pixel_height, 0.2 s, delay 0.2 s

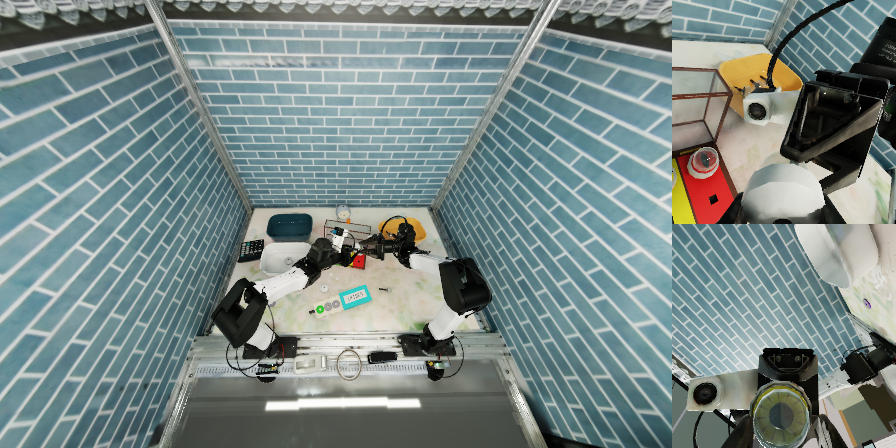R 113 691 439, -100 5 -3, 6 84 -54, 38. L 82 689 428, 82 28 50, 57 -51 -65, 40. Camera 891, 1 77 63, 100 -1 0

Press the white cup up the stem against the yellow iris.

R362247200500502500499 L355249202500500500490
